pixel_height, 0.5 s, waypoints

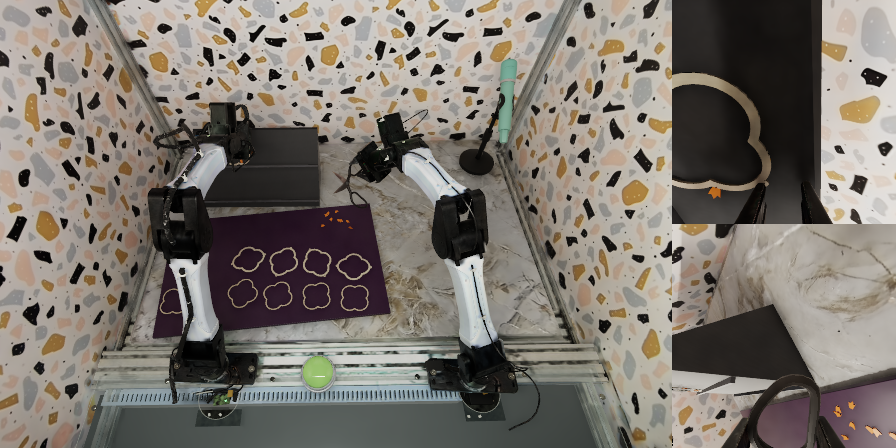R 46 787 740, -57 71 42, 53 70 -48, 39. L -282 732 816, 4 60 80, 8 -80 60, 20. Camera 928, -2 82 57, 100 2 0

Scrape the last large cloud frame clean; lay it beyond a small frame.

R357168141500500500461 L240136205501495501499
